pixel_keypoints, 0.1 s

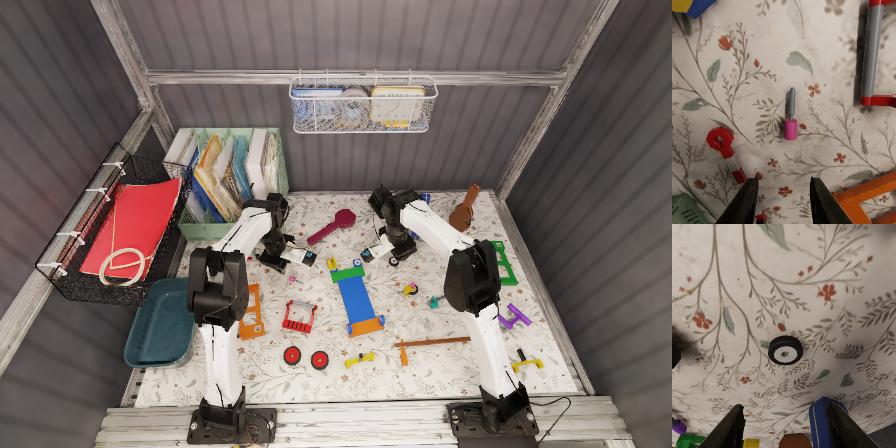R 190 82 989, 18 51 84, -45 -72 53, 57. L -154 124 958, 13 64 76, -34 75 -57, 35. Camera 894, 0 -63 -78

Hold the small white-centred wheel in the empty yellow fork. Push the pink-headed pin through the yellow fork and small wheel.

R555515508565555509553532504 L440530508447576506454558502
